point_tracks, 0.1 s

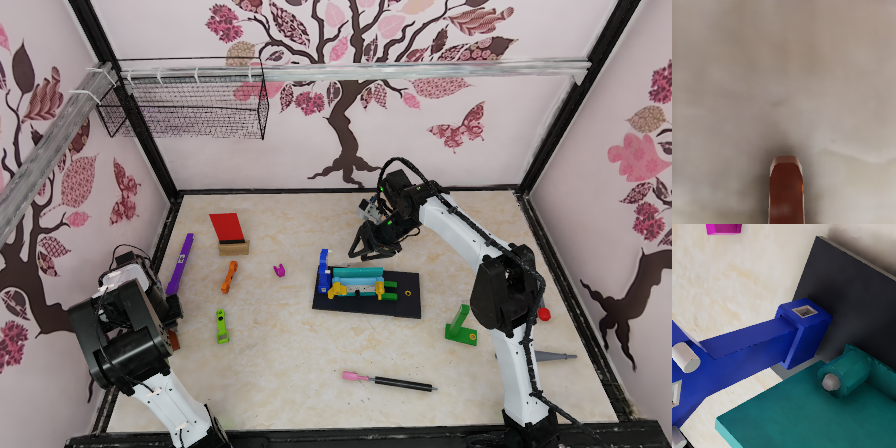R 57 75 915, -65 57 50, 71 23 67, 41. L -411 261 928, 0 64 77, 90 -34 28, 13. Camera 894, 0 -64 -77
0: (395.6, 226.9, 0.855)
1: (351.1, 252.3, 0.895)
2: (367.6, 256.6, 0.935)
10: (151.4, 306.5, 0.835)
11: (176.7, 326.4, 0.932)
12: (163.1, 332.0, 0.923)

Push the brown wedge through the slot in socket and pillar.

0: (394.1, 226.7, 0.836)
1: (350.2, 249.8, 0.891)
2: (368.4, 253.9, 0.927)
10: (147.8, 300.2, 0.816)
11: (171.7, 321.4, 0.912)
12: (163.3, 324.8, 0.907)
